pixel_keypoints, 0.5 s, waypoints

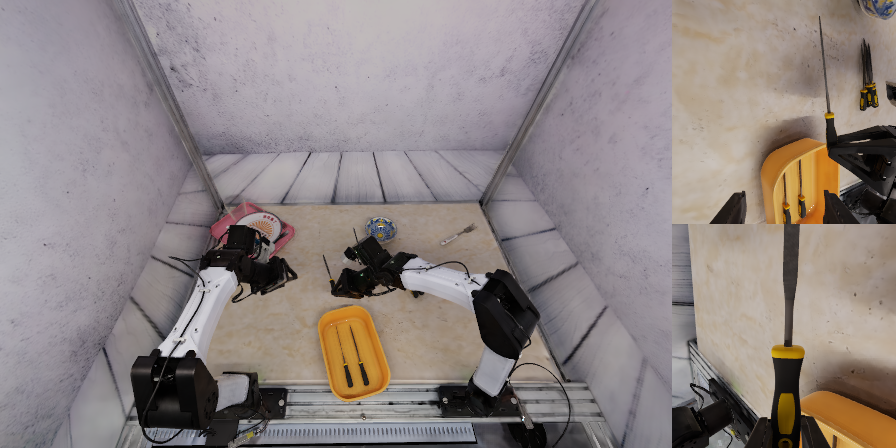R 5 204 842, -69 46 56, 72 34 61, 14. L -138 157 795, 54 30 79, 80 -49 -36, 44. Camera 888, -1 -66 -75

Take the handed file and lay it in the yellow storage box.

R519584457481600450485602442 L427585534472575500460596517
